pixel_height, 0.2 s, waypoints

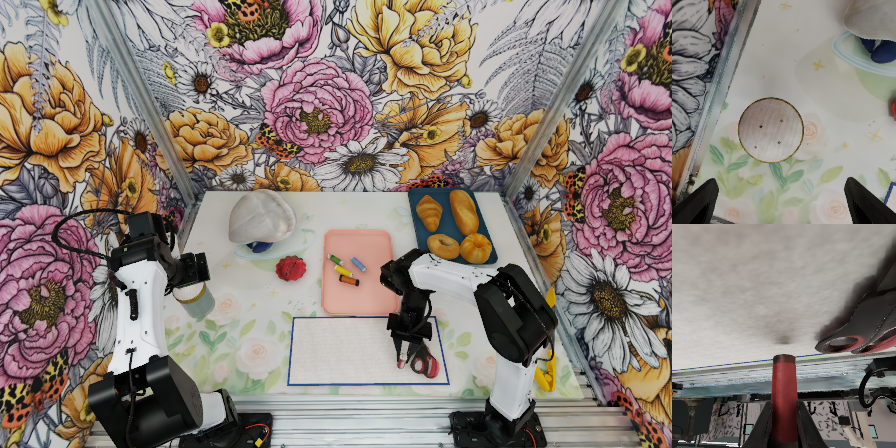R 156 824 277, -14 80 -59, 96 -3 -27, 18. L -369 691 415, -14 92 38, 94 0 34, 92. Camera 886, -1 76 65, 100 1 0

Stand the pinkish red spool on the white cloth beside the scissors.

R400358053499501503497 L183279195500500500501
